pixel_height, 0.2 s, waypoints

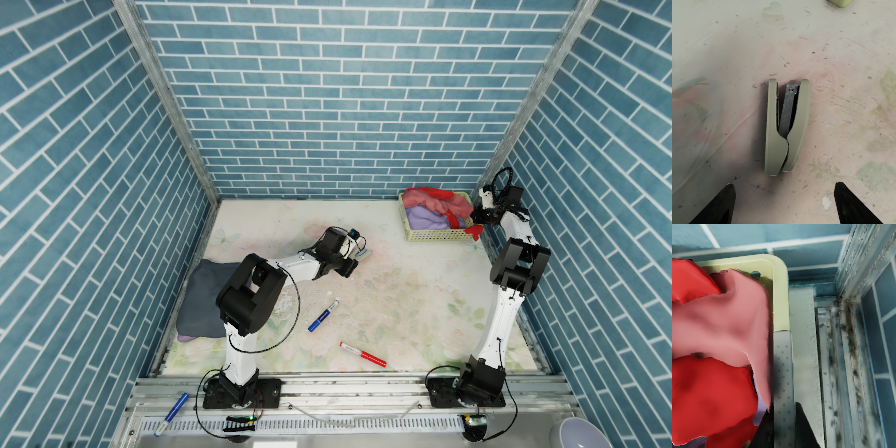R 572 823 739, -10 73 68, 99 10 3, 12. L 56 829 527, 46 73 50, 74 0 -68, 71. Camera 895, 1 77 64, 100 -2 0

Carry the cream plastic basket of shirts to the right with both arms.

R475215073500503501488 L348259067500499499501
